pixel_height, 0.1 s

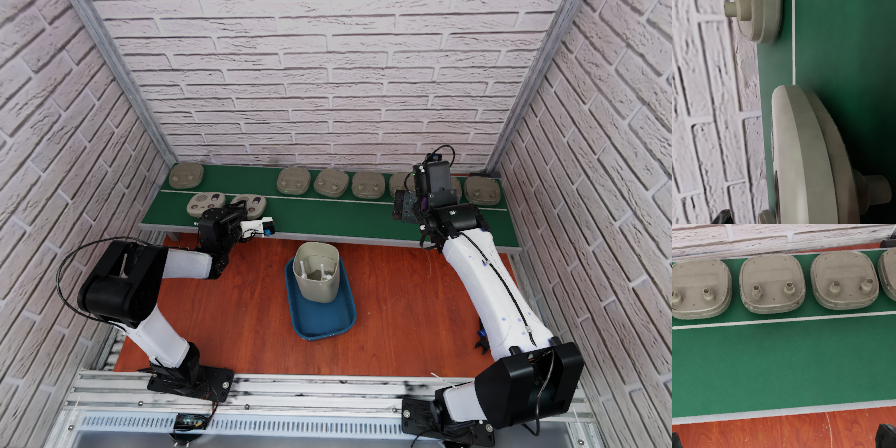R 190 590 490, 11 67 74, 99 0 -14, 91. L -292 750 606, 12 33 94, -4 95 -32, 49. Camera 877, -2 80 59, 100 2 0

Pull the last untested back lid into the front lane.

R422204288500500500501 L243214128500500500501
